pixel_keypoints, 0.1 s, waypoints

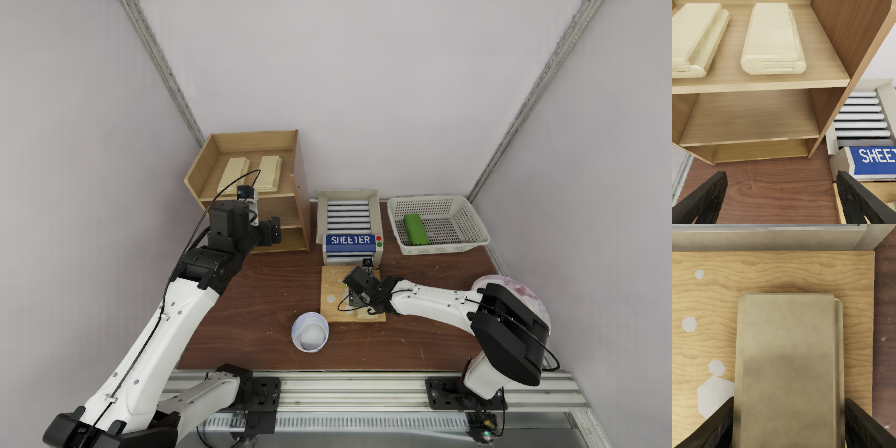R 100 240 783, -3 22 98, 100 0 2, 70. L -206 -6 629, 1 -35 94, 100 0 -1, 87. Camera 795, -1 -64 -77

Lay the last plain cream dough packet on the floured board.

R535611513520602516542603509 L427539531459510529418512522
